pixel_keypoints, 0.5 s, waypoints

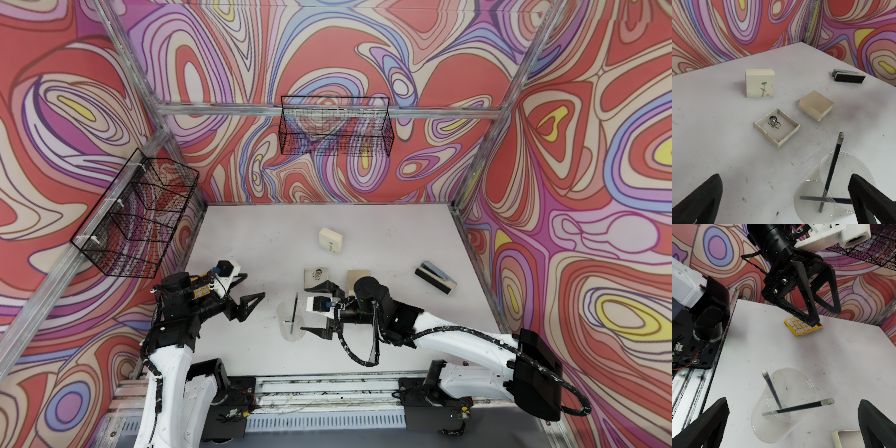R -72 219 702, -95 6 30, 7 -91 41, 91. L -232 172 755, 70 -25 67, 70 45 -55, 90. Camera 911, 2 -65 -76

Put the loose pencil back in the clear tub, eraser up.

R519630499472666496477594502 L372622500428613497405576503
